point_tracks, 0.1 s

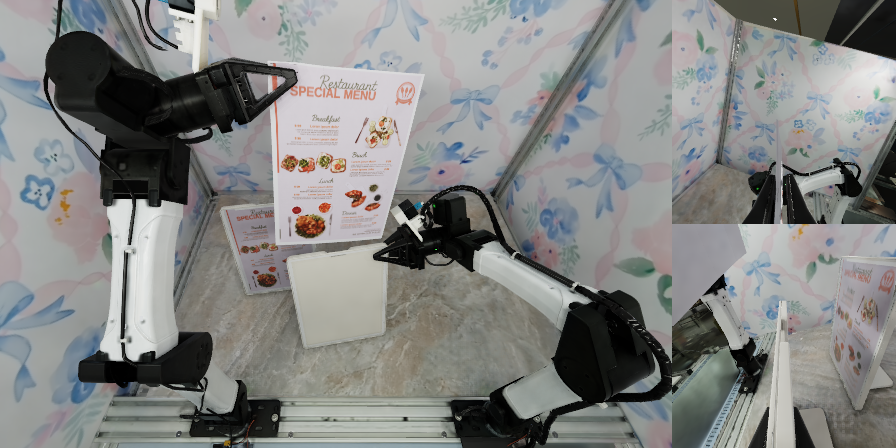R 97 68 627, -97 22 -5, -15 -49 86, 13. L -63 -181 341, 96 -26 1, 17 58 -80, 8. Camera 797, 0 -63 -78
0: (428.6, 242.1, 0.632)
1: (380.5, 258.1, 0.613)
2: (376.4, 249.8, 0.641)
10: (191.8, 103.3, 0.340)
11: (285.5, 80.4, 0.330)
12: (285.1, 76.8, 0.353)

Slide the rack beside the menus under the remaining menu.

0: (429.7, 246.5, 0.627)
1: (381.4, 262.5, 0.607)
2: (378.3, 257.2, 0.625)
10: (191.9, 103.4, 0.340)
11: (285.5, 79.8, 0.333)
12: (285.1, 77.2, 0.349)
